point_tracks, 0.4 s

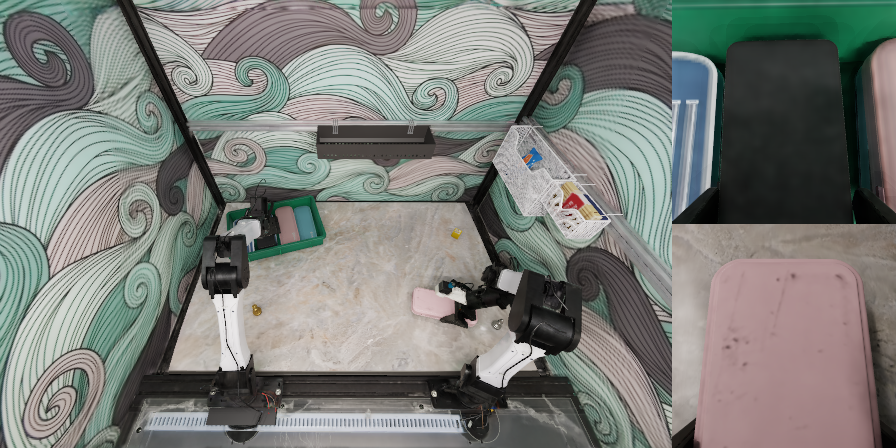R 361 274 905, -59 40 70, 24 -74 63, 89. L -291 21 1098, -17 7 98, 96 -21 18, 79. Camera 895, -1 -65 -76
0: (478.9, 298.8, 0.821)
1: (444.4, 322.1, 0.871)
2: (444.1, 291.6, 0.939)
10: (261.0, 227.4, 0.980)
11: (276.4, 226.5, 1.107)
12: (251.6, 231.7, 1.089)

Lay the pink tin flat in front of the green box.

0: (466.3, 286.1, 0.781)
1: (431.1, 305.0, 0.843)
2: (431.5, 285.9, 0.886)
10: (253.7, 217.4, 0.896)
11: (270.7, 217.5, 1.023)
12: (243.9, 223.2, 1.004)
